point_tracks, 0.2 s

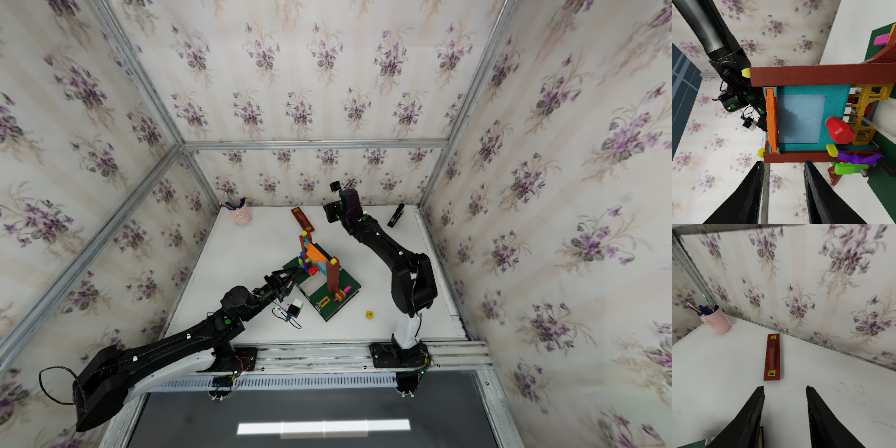R -27 -75 886, -48 -33 81, 87 -30 39, 36. L -136 164 713, 74 -52 43, -2 62 78, 35. Camera 883, 0 -65 -76
0: (344.4, 214.5, 0.789)
1: (323.5, 207.8, 0.875)
2: (335.4, 204.1, 0.897)
10: (263.2, 297.2, 0.662)
11: (296.2, 276.9, 0.735)
12: (294.1, 269.5, 0.691)

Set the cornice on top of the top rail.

0: (339.7, 214.2, 0.827)
1: (319.3, 207.8, 0.910)
2: (330.5, 203.4, 0.932)
10: (263.2, 297.2, 0.662)
11: (296.2, 276.9, 0.735)
12: (294.0, 269.5, 0.691)
